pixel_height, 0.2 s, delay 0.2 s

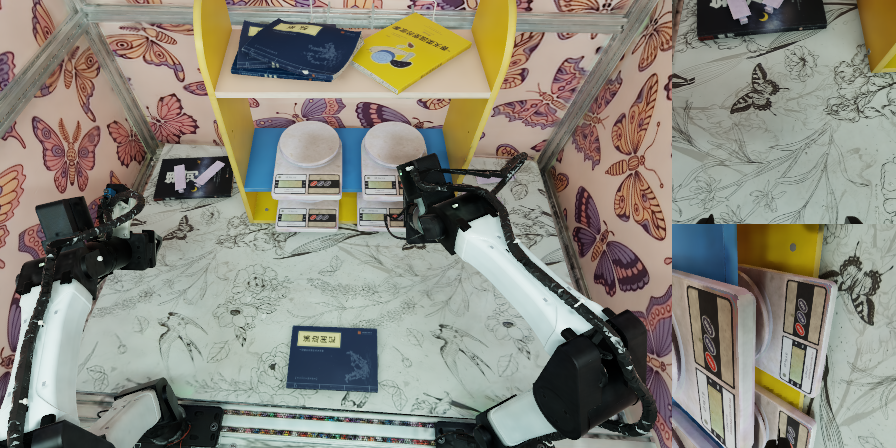R 158 644 474, 4 76 64, 5 64 -77, 0. L -378 648 410, 4 72 69, 100 0 -5, 60. Camera 848, 0 82 57, 100 1 0

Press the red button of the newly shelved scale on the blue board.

R415190251521503508500 L143241200500500500501
